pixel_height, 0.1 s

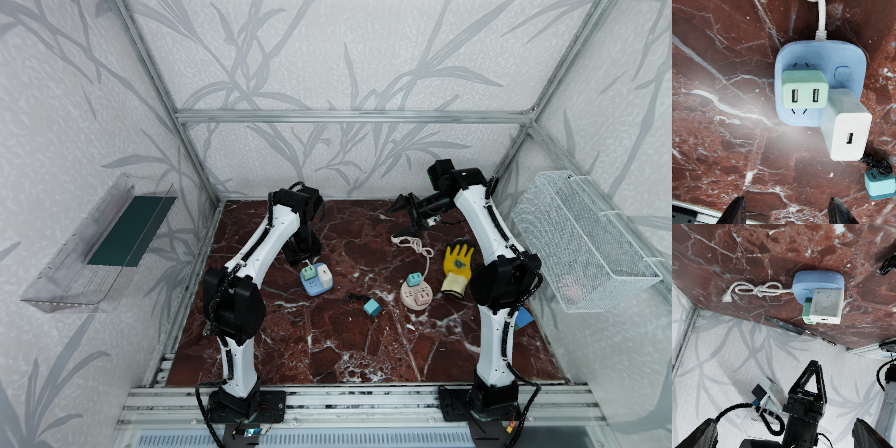R 172 623 505, -77 64 -1, 18 21 -96, 73. L -88 693 412, 2 100 -5, 89 0 45, 43. Camera 864, 1 78 63, 100 -1 0

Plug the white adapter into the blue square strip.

done
